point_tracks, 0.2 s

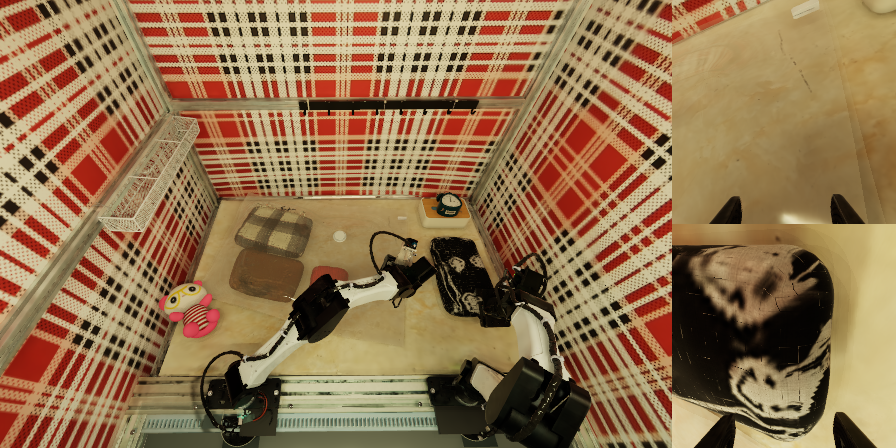R 441 253 838, -2 25 97, 3 97 -25, 57. L 203 129 956, 1 -28 96, 94 32 8, 52. Camera 892, 0 -63 -77
0: (503.4, 308.2, 0.722)
1: (477.3, 293.5, 0.847)
2: (481.4, 319.5, 0.828)
10: (401.3, 276.8, 0.841)
11: (403.3, 264.0, 0.959)
12: (384.4, 257.6, 0.953)

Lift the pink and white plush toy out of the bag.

0: (508.9, 303.9, 0.694)
1: (480.9, 289.8, 0.820)
2: (485.9, 317.0, 0.799)
10: (394.2, 274.5, 0.803)
11: (398.4, 261.9, 0.921)
12: (377.7, 257.0, 0.919)
